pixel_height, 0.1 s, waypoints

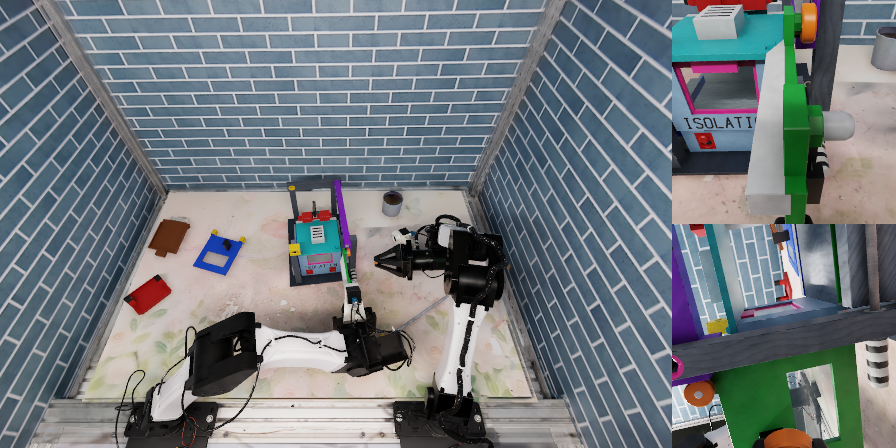R 108 766 483, -99 14 7, 13 98 -14, 21. L 22 765 372, -12 25 96, 99 1 12, 6. Camera 875, -1 78 63, 100 2 0

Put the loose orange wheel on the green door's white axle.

R379261110500501500479 L349296112500499498494
